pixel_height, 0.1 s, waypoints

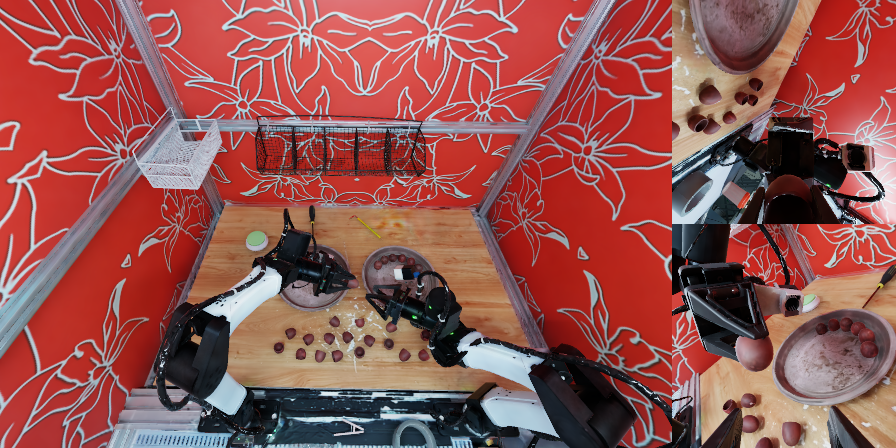R 110 691 358, -86 12 50, 49 50 72, 52. L 40 669 382, 93 36 -4, 34 -84 43, 29. Camera 861, 0 75 66, 100 -1 0

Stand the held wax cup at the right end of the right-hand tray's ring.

R371289190506487511501 L353283189491506476494
